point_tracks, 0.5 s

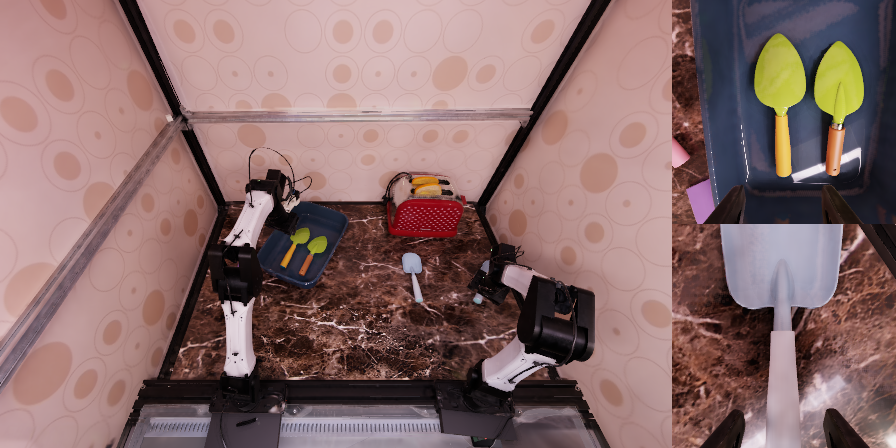R 499 230 944, 20 43 88, 78 48 -41, 53. L -171 19 959, 11 45 89, 91 31 -27, 48. Camera 905, 0 -64 -77
0: (493.2, 283.3, 0.838)
1: (472.1, 285.5, 0.958)
2: (493.3, 297.9, 0.929)
10: (276.2, 212.5, 0.853)
11: (295.0, 232.6, 0.950)
12: (278.1, 226.4, 0.968)

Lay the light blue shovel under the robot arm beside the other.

0: (490.4, 286.3, 0.850)
1: (477.5, 291.9, 0.960)
2: (483.2, 295.3, 0.952)
